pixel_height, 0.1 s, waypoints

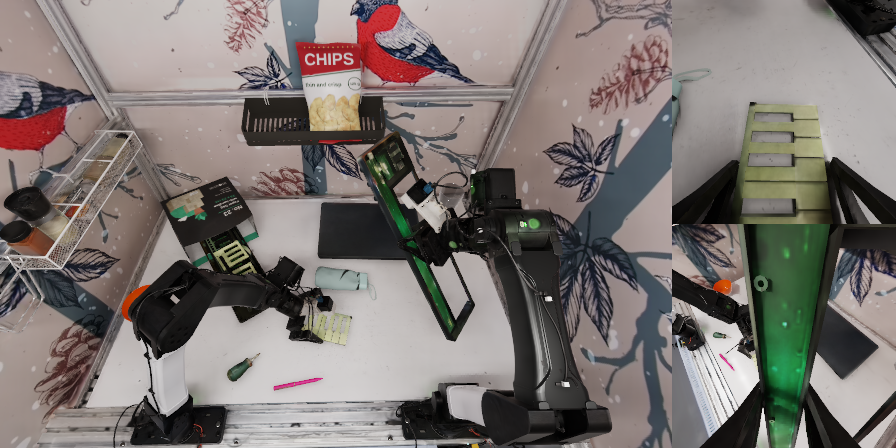R 146 513 399, -61 65 45, 63 6 78, 36. L -40 860 367, 71 68 -16, -21 -2 -98, 89. Camera 874, 0 76 65, 100 0 0

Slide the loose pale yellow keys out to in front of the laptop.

R409238361500499500483 L320327013500502501500
